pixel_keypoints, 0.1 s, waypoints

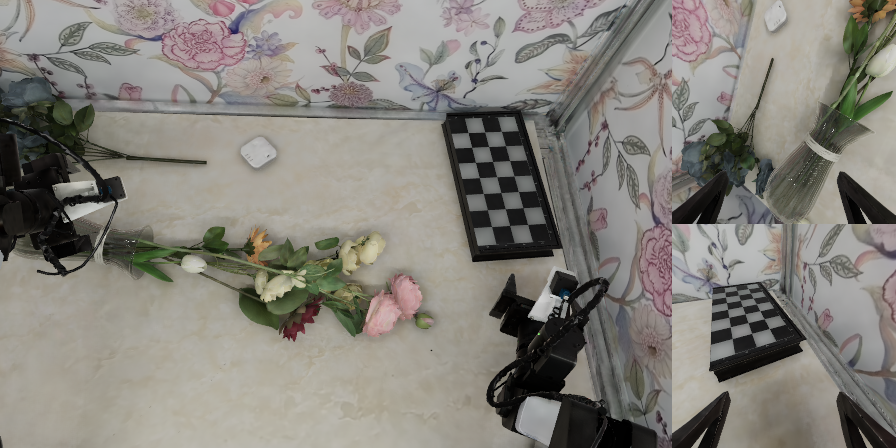R 343 112 993, 29 -64 71, 94 32 -10, 95. L -384 -31 886, 16 -12 98, 27 96 8, 95. Camera 989, 8 -45 -89

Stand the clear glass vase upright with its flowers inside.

R701684500671583500737618499 L227458555253547524266443568
